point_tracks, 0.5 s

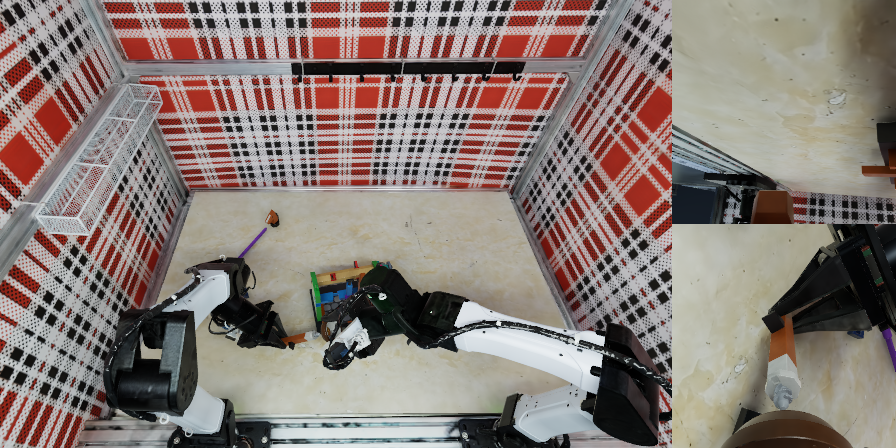R -4 220 726, -75 34 57, -44 -90 -5, 55. L -126 271 815, 63 63 45, 20 -70 69, 13. Camera 886, 0 -64 -77
0: (381.8, 319.8, 0.657)
1: (342.1, 346.4, 0.728)
2: (326.0, 314.5, 0.724)
10: (242.7, 314.3, 0.761)
11: (283.8, 334.3, 0.827)
12: (279.4, 347.6, 0.804)

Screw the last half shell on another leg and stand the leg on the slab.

0: (379.3, 320.9, 0.662)
1: (337.6, 333.8, 0.741)
2: (326.4, 328.4, 0.721)
10: (242.7, 314.3, 0.761)
11: (282.9, 337.0, 0.822)
12: (280.3, 344.9, 0.808)
